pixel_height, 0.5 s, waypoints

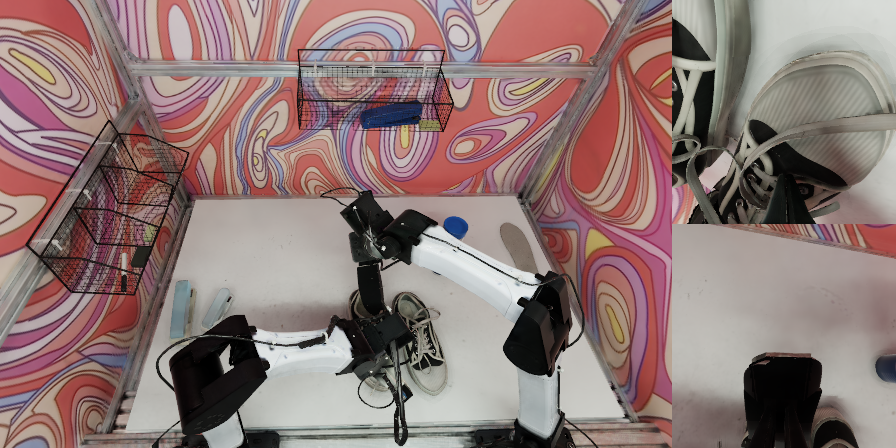R 79 679 524, -8 79 61, 98 -4 18, 5. L 93 827 327, 22 89 40, -75 42 -52, 0. Camera 884, 0 76 65, 100 0 0

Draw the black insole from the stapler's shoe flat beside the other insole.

R369208273536500510495 L373348060499496501500
